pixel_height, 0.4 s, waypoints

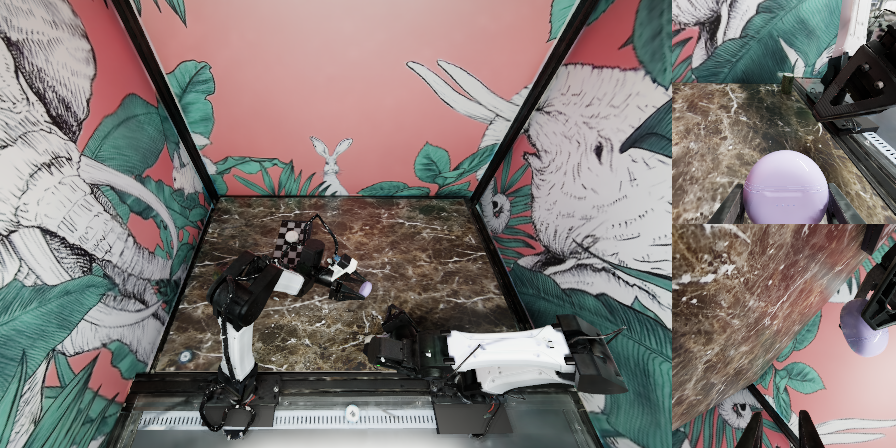R 172 739 291, -4 53 85, -62 -68 39, 21. L 85 750 363, 95 10 -30, -29 -14 -95, 49. Camera 880, 1 77 63, 100 -1 0

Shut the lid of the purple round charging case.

R398312141503503496499 L327275102502481555458
